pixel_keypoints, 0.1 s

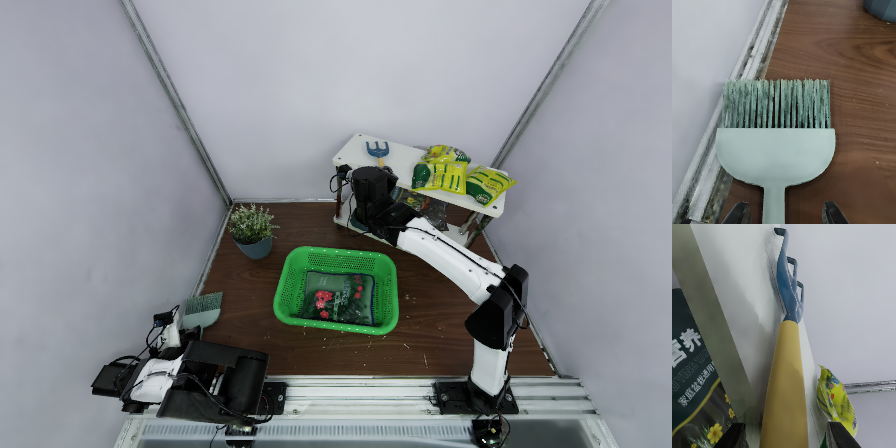R 135 -137 674, 34 -61 72, 32 -64 -70, 42. L -423 311 676, -15 -25 96, 98 -19 11, 40. Camera 792, -1 -65 -76

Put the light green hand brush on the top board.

R537462500541443505553414496 L336717538368662532345671530
